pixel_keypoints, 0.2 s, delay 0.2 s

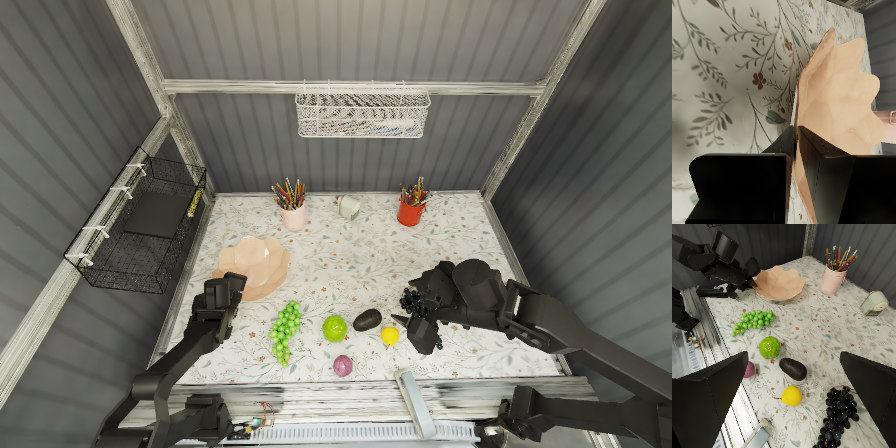R 148 163 620, -66 7 75, 53 -66 53, 86. L -313 224 884, -13 -10 99, 30 -95 -5, 3. Camera 882, 0 -63 -78

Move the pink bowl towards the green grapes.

R623626500 L389634500401597499395623501
